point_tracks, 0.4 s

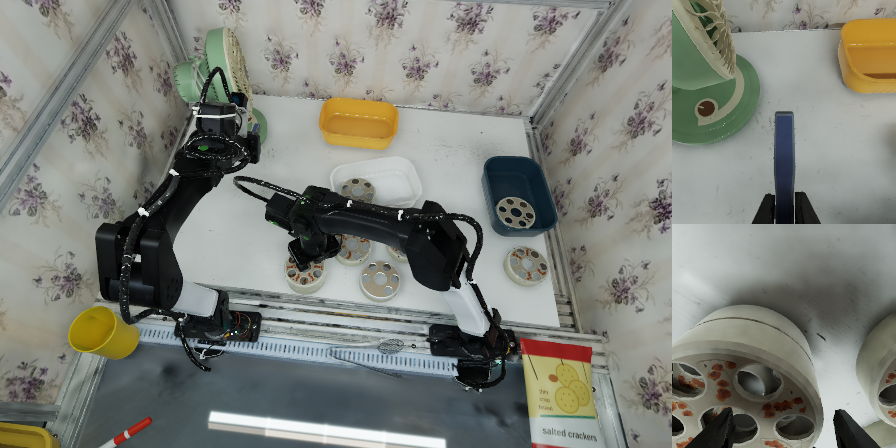R -51 88 901, -2 48 88, 87 -43 25, 56. L -212 -205 900, 14 -36 92, 98 16 -9, 10. Camera 894, 0 -49 -87
0: (313.5, 238.0, 0.796)
1: (301.6, 267.0, 0.891)
2: (328.9, 252.9, 0.910)
10: (230.2, 149.4, 0.789)
11: (255.9, 141.8, 0.899)
12: (244.2, 140.1, 0.901)

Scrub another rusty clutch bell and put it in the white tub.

0: (314.2, 239.6, 0.799)
1: (302.8, 268.8, 0.894)
2: (330.1, 254.6, 0.913)
10: (230.2, 149.3, 0.789)
11: (254.0, 141.5, 0.899)
12: (246.2, 140.4, 0.901)
